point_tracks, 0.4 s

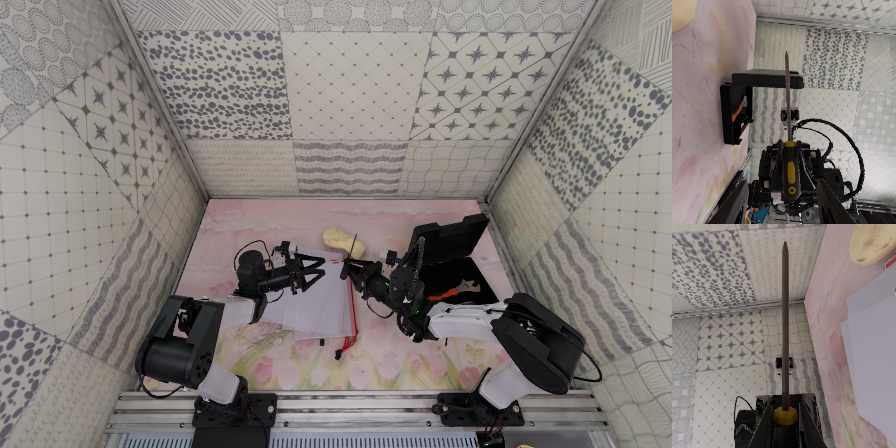R 34 111 807, -72 -46 52, 3 74 68, 16. L -44 119 809, 94 -22 25, 2 -71 -70, 49. Camera 881, 0 -64 -77
0: (383.8, 289.7, 0.744)
1: (348.4, 260.3, 0.795)
2: (348.4, 268.8, 0.819)
10: (276.3, 278.8, 0.779)
11: (319.7, 259.4, 0.784)
12: (320.2, 274.8, 0.833)

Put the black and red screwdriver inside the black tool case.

0: (407.6, 299.7, 0.722)
1: (375.2, 274.3, 0.810)
2: (376.3, 279.7, 0.820)
10: (271.2, 280.9, 0.775)
11: (314.9, 261.6, 0.781)
12: (315.6, 277.3, 0.829)
